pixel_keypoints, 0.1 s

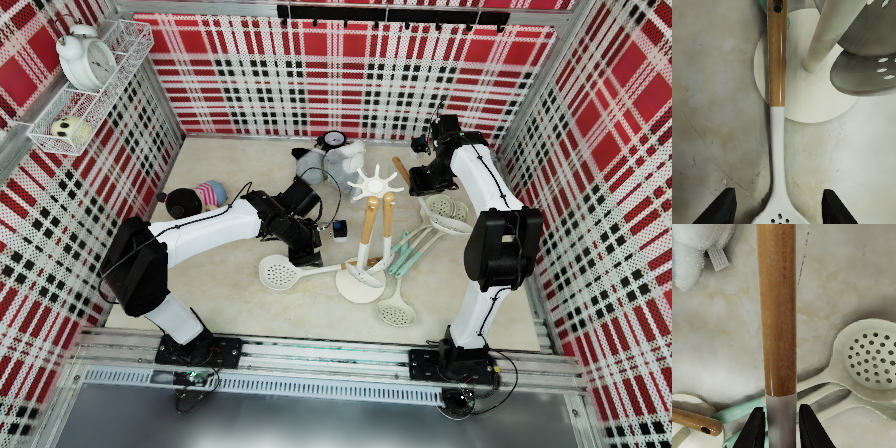R 216 -88 930, -21 30 93, 95 -15 27, 20. L -46 76 877, 43 46 78, 10 83 -55, 55. Camera 885, 1 -56 -83

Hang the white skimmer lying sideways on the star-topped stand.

R602422500577451503584451497 L457514500483567497481524502
